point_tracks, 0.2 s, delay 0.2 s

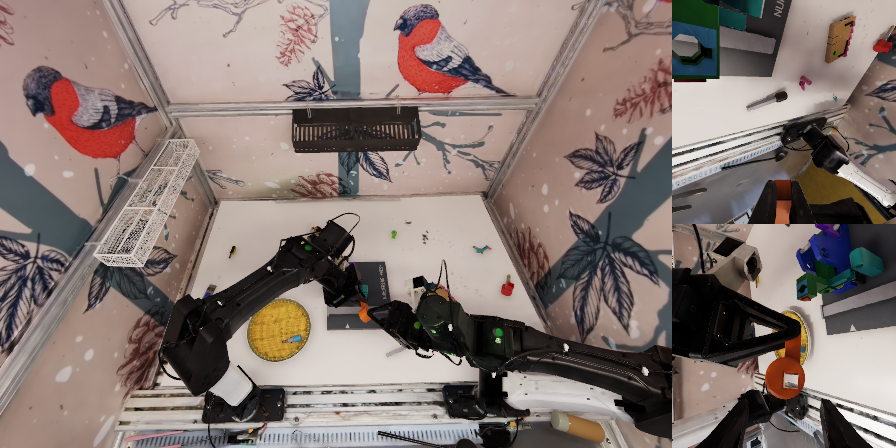R 97 217 669, -70 1 71, 57 61 55, 47. L 65 193 733, 64 60 48, 75 -61 -26, 11. Camera 883, -1 -64 -77
0: (426.5, 331.6, 0.584)
1: (371.0, 311.8, 0.651)
2: (385.1, 324.4, 0.688)
10: (330.6, 276.3, 0.675)
11: (366.4, 297.3, 0.729)
12: (357.0, 303.8, 0.737)

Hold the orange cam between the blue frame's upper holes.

0: (426.4, 331.1, 0.583)
1: (370.7, 310.9, 0.649)
2: (384.7, 323.6, 0.687)
10: (330.6, 276.3, 0.675)
11: (364.8, 298.4, 0.730)
12: (358.6, 302.7, 0.735)
